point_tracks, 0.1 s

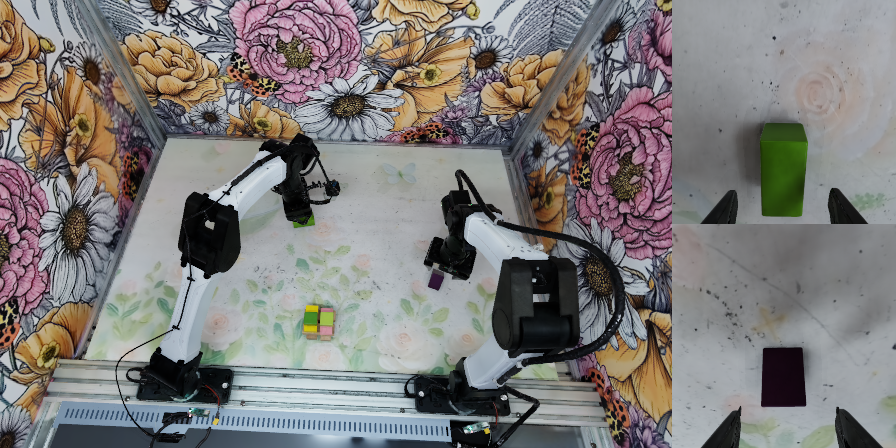R 266 117 920, -1 53 85, 92 34 -20, 59. L -94 -32 1006, 12 49 86, 20 84 -50, 56. Camera 897, 1 -52 -85
0: (456.4, 248.1, 0.818)
1: (427.1, 264.9, 0.928)
2: (458.1, 276.4, 0.912)
10: (291.7, 187.1, 0.902)
11: (303.8, 224.0, 0.987)
12: (299.5, 201.2, 1.025)

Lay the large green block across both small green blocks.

0: (456.4, 248.1, 0.818)
1: (427.2, 264.9, 0.928)
2: (458.1, 276.4, 0.912)
10: (291.0, 186.3, 0.899)
11: (303.9, 223.8, 0.982)
12: (300.2, 200.9, 1.022)
